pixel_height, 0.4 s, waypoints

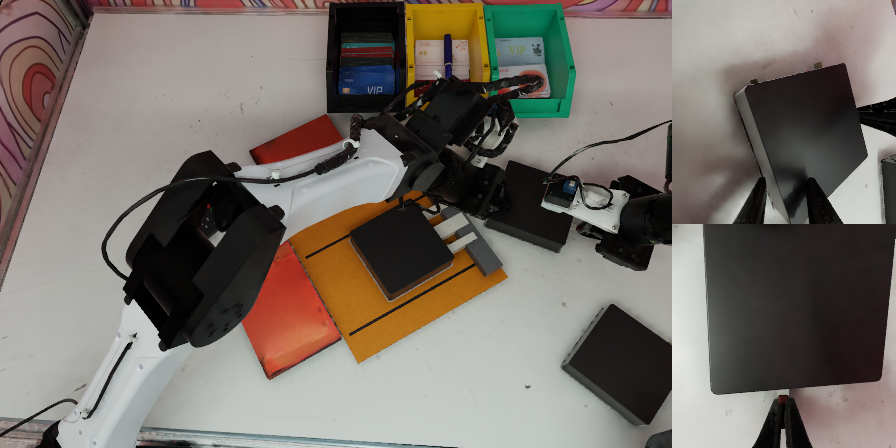R 309 672 295, -25 92 31, 39 -20 90, 6. L 187 661 336, 67 74 4, 61 -52 -60, 27. Camera 696, -5 91 42, 100 5 0

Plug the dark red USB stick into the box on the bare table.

R586230024499500500494 L490207024498500504501
